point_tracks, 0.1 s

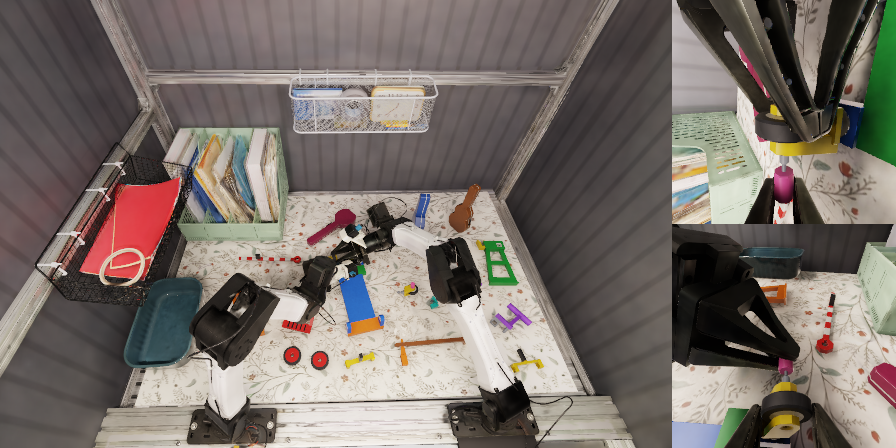R 4 103 998, -92 39 2, -30 -73 61, 33. L -52 120 980, 1 -36 93, 17 92 36, 11. Camera 894, 0 -63 -78
0: (372.6, 242.1, 0.995)
1: (339.7, 264.0, 0.982)
2: (334.6, 250.5, 1.014)
10: (316.4, 284.3, 0.869)
11: (319.9, 267.5, 0.986)
12: (318.0, 258.7, 0.975)

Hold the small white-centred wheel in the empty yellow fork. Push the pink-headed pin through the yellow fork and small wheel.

0: (372.4, 242.5, 0.997)
1: (338.1, 260.4, 0.995)
2: (336.2, 255.3, 1.007)
10: (316.7, 284.6, 0.872)
11: (318.5, 266.7, 0.988)
12: (317.3, 261.0, 0.981)
